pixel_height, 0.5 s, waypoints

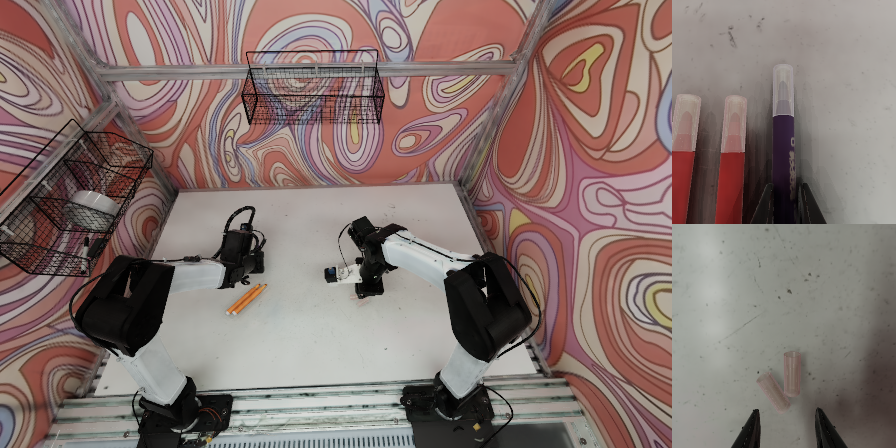R 63 733 356, -20 98 -2, -5 1 100, 36. L -269 778 491, -1 76 65, 100 0 2, 14. Camera 792, -1 78 63, 100 1 0

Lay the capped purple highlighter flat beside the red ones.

R361290061501499500501 L254258014500499501486
